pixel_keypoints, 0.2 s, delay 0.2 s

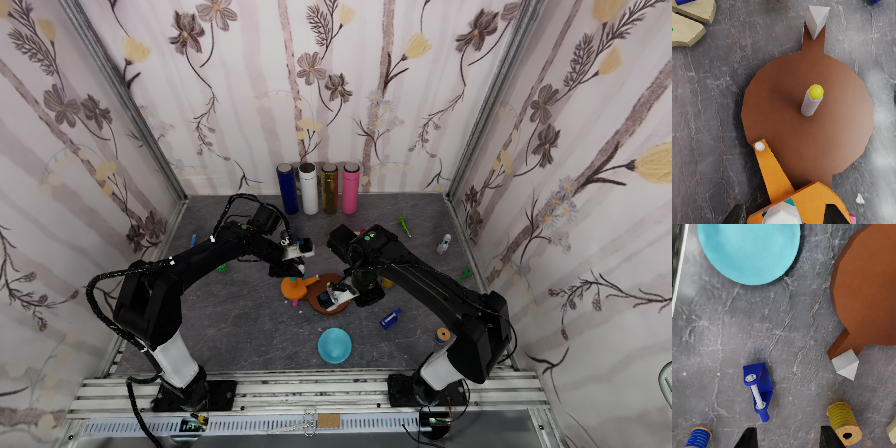R 66 195 749, 0 64 77, -41 -70 58, 31. L -109 135 861, 64 48 60, 2 76 -64, 39. Camera 877, 0 -64 -77

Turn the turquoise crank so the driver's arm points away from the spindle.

R528577500531625497520596503 L433541500463570516465562486
